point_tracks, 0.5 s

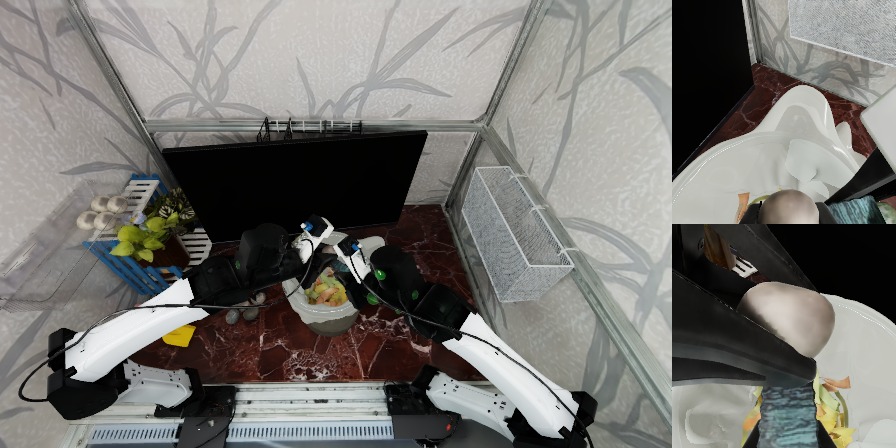R 14 113 641, -64 -12 76, 68 -56 48, 23. L -17 66 626, 74 -15 66, 58 63 -51, 28. Camera 894, 0 -65 -76
0: (381.6, 288.4, 0.550)
1: (335.8, 279.0, 0.631)
2: (348.2, 267.1, 0.652)
10: (282.4, 266.5, 0.546)
11: (334.4, 260.7, 0.613)
12: (322.5, 246.2, 0.638)

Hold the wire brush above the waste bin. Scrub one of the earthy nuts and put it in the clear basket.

0: (379.4, 286.4, 0.552)
1: (337.0, 273.2, 0.637)
2: (342.8, 267.7, 0.647)
10: (277.0, 263.8, 0.560)
11: (323.8, 256.7, 0.638)
12: (319.0, 250.7, 0.648)
